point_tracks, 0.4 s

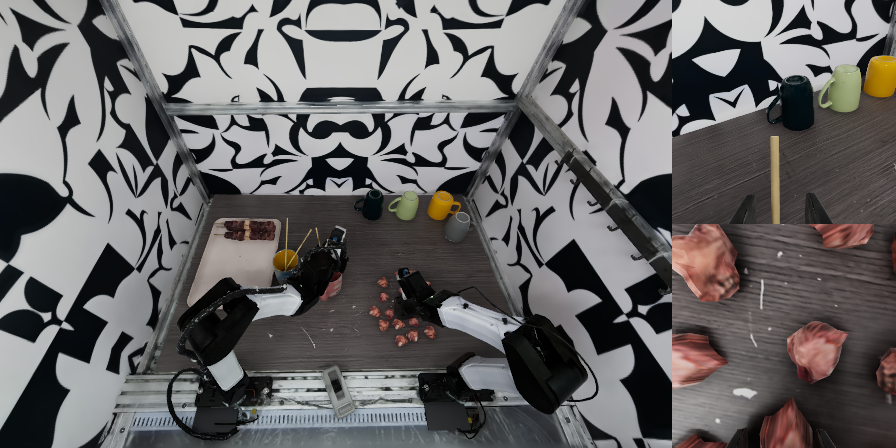R 222 267 931, -10 25 96, 97 -18 14, 39. L 13 54 892, 37 -60 71, 91 38 -15, 31. Camera 909, 1 -62 -78
0: (417.2, 306.4, 0.815)
1: (395.2, 307.4, 0.927)
2: (412.0, 303.5, 0.935)
10: (325.2, 268.5, 0.807)
11: (347.7, 244.4, 0.889)
12: (332.9, 238.2, 0.896)

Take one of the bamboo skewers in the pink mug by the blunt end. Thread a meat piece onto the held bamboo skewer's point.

0: (417.2, 306.4, 0.815)
1: (396.3, 307.2, 0.927)
2: (410.8, 303.8, 0.935)
10: (325.3, 268.5, 0.807)
11: (343.2, 242.3, 0.890)
12: (337.4, 239.9, 0.893)
